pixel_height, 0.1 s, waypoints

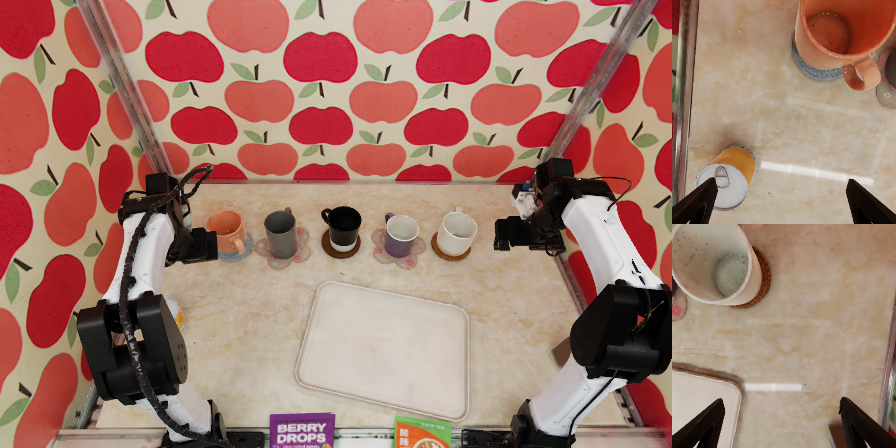R 421 700 510, 0 97 26, 100 0 2, 86. L -305 722 479, -5 96 28, 98 0 19, 92. Camera 879, 2 78 63, 100 -2 0

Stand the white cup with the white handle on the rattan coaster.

R523253182502497500506 L191258158499501500501
